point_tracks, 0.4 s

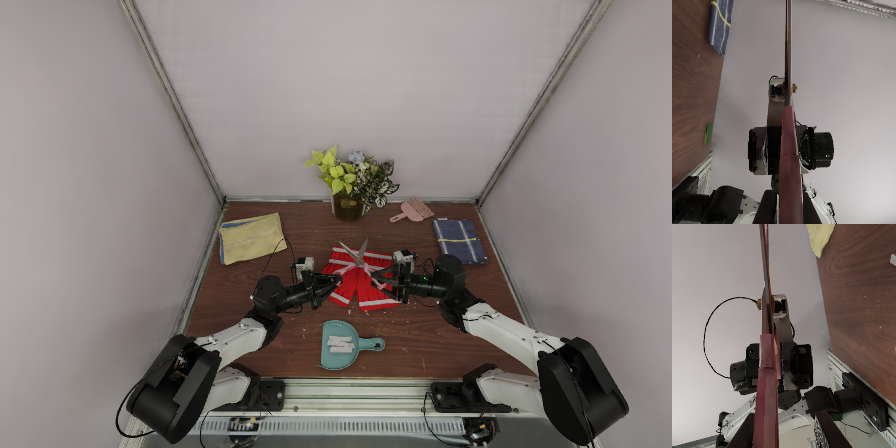R 111 153 748, -96 -8 26, 10 78 62, 30. L 3 154 747, 93 -30 22, -9 -75 -65, 9. Camera 895, 0 -63 -78
0: (421.4, 285.3, 0.717)
1: (376.0, 273.3, 0.733)
2: (376.2, 285.0, 0.763)
10: (295.5, 295.4, 0.720)
11: (336.8, 276.5, 0.737)
12: (337.6, 283.0, 0.756)

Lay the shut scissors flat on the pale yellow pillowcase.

0: (439.4, 287.4, 0.703)
1: (392.9, 274.7, 0.717)
2: (392.1, 286.3, 0.749)
10: (295.5, 295.4, 0.720)
11: (336.9, 277.5, 0.740)
12: (337.5, 282.0, 0.753)
